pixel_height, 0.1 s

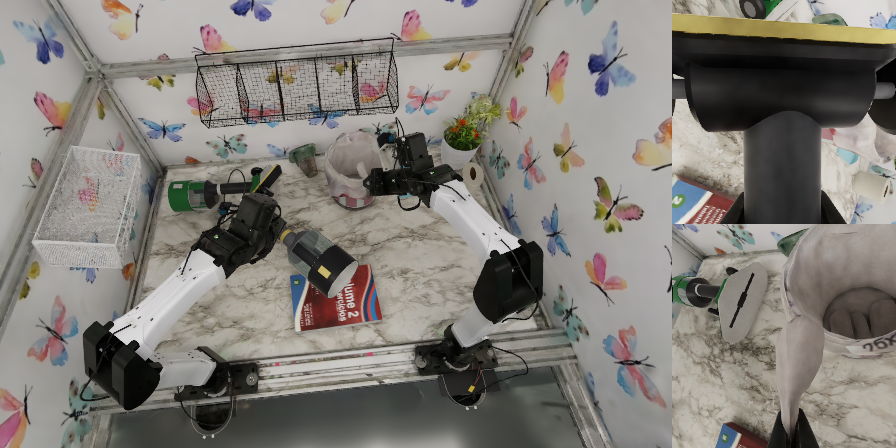R 69 719 595, -58 64 50, 81 44 38, 6. L -169 737 478, 12 70 71, 51 -65 56, 36. Camera 970, -2 84 55, 100 2 0

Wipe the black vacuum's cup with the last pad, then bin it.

R367163245513503465494 L293242178475533525464
